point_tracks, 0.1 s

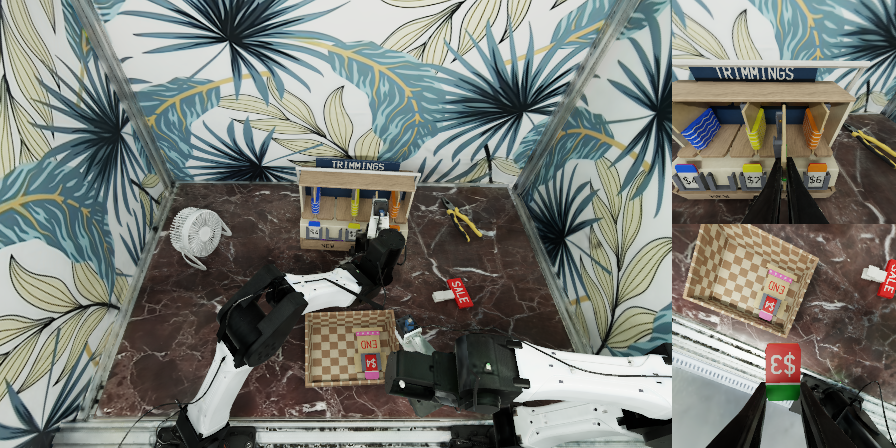R 154 290 674, -11 38 92, 91 -34 24, 31. L 100 -9 919, 6 -65 76, 100 5 -4, 4. Camera 879, 2 -62 -78
0: (445.2, 384.0, 0.563)
1: (408.4, 388.9, 0.667)
2: (432.1, 376.6, 0.680)
10: (377.2, 254.5, 0.827)
11: (380.9, 220.6, 0.918)
12: (371.3, 220.2, 0.919)

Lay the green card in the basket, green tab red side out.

0: (445.1, 383.9, 0.563)
1: (410.8, 387.6, 0.669)
2: (429.6, 377.8, 0.678)
10: (377.6, 259.9, 0.813)
11: (380.2, 225.2, 0.905)
12: (371.7, 224.8, 0.906)
